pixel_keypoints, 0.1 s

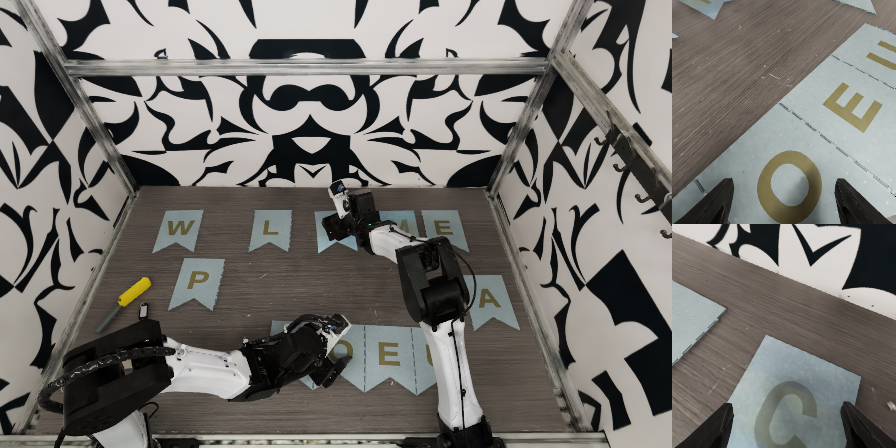R 3 -17 1088, -42 -16 89, 86 -39 33, 77. L -1 278 859, 59 0 80, 63 62 -47, 76. Camera 882, 1 -63 -78

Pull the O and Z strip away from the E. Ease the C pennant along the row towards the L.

R520505506485505505517485508 L464706500514709498485657502
